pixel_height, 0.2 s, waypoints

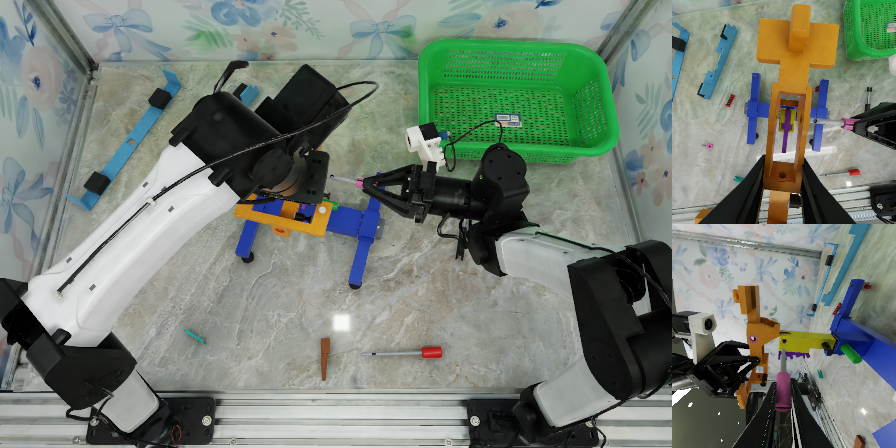R 49 634 332, -98 2 17, 4 99 10, 14. L -62 580 316, 7 92 39, 98 1 -19, 33. Camera 844, -1 92 39, 100 1 0

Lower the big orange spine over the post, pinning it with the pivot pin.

R372186211500500500486 L296180261500500500467
